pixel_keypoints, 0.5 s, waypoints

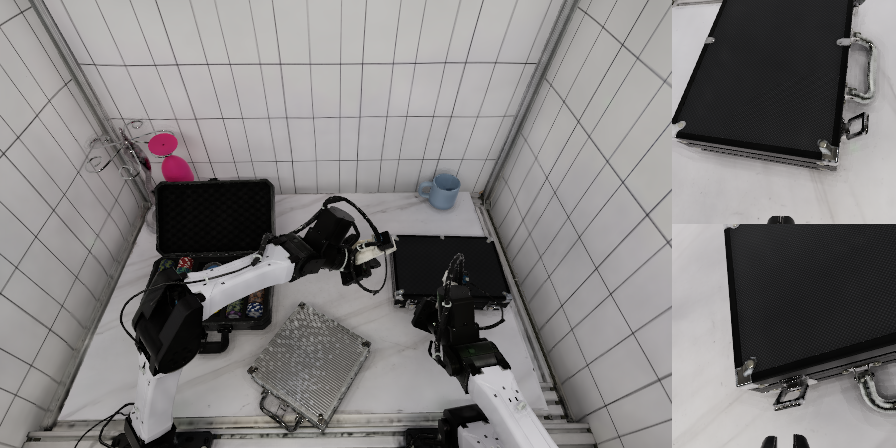R 211 189 832, -8 -16 98, 91 39 13, 8. L 92 96 844, 75 20 63, 17 86 -48, 0. Camera 881, -1 -65 -76

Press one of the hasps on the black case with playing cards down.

R604649495581614497593618495 L523526573563546548561536551
